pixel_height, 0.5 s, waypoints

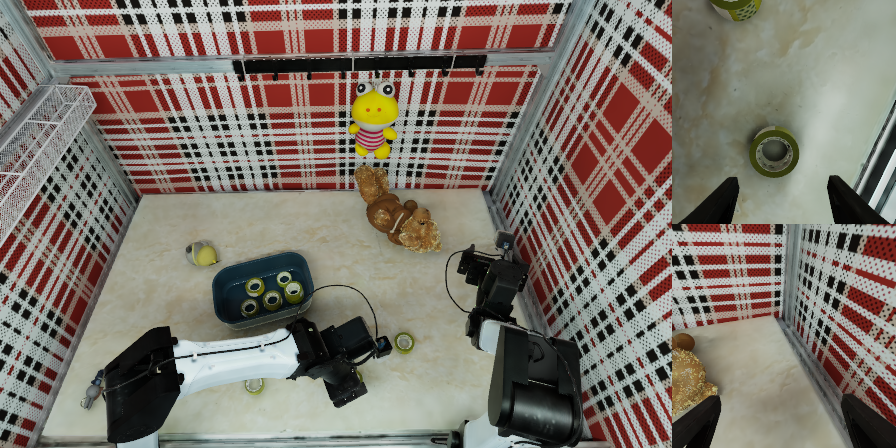R 359 752 518, 33 24 91, 94 -4 -33, 86. L 16 842 262, 30 95 9, 36 -3 -93, 64. Camera 904, -1 78 63, 100 1 0

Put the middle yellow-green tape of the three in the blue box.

R493254151 L350376056503495501501
